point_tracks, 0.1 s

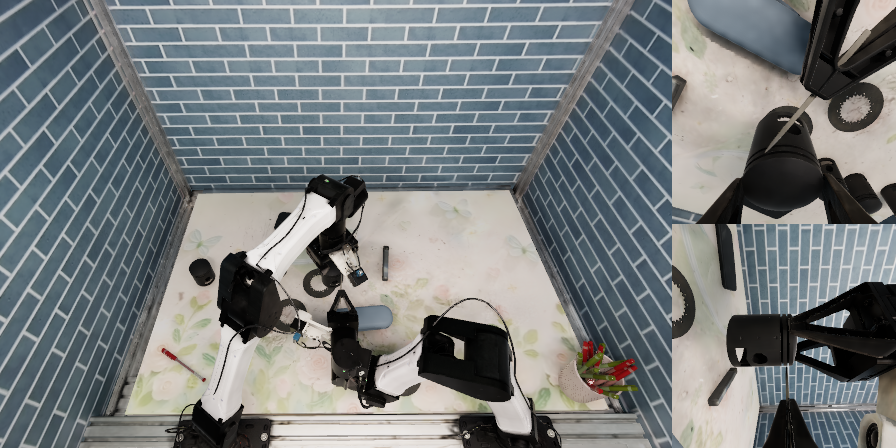R 14 168 824, -3 -77 64, -2 -64 -77, 2. L -8 98 860, 0 64 77, -83 43 -36, 56. Camera 889, 0 -64 -77
0: (344.1, 346.7, 0.748)
1: (341.9, 298.1, 0.832)
2: (341.8, 293.6, 0.816)
10: (332.3, 233.9, 0.767)
11: (319.3, 271.6, 0.846)
12: (345.4, 256.9, 0.873)

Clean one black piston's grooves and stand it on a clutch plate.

0: (343.9, 346.6, 0.748)
1: (341.7, 297.8, 0.832)
2: (341.6, 293.7, 0.817)
10: (332.0, 234.8, 0.769)
11: (326.1, 268.7, 0.854)
12: (338.2, 262.0, 0.867)
